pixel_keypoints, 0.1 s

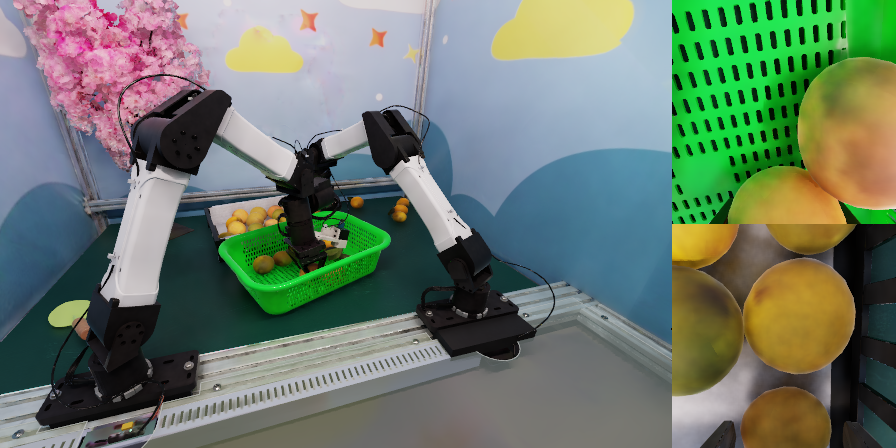R -45 -13 994, 0 73 68, 89 -31 33, 59. L -61 120 722, 14 92 36, 49 25 -83, 50. Camera 432, 0 -91 -40

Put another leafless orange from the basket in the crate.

R486434479477486481496477478 L462473476478553482466539475
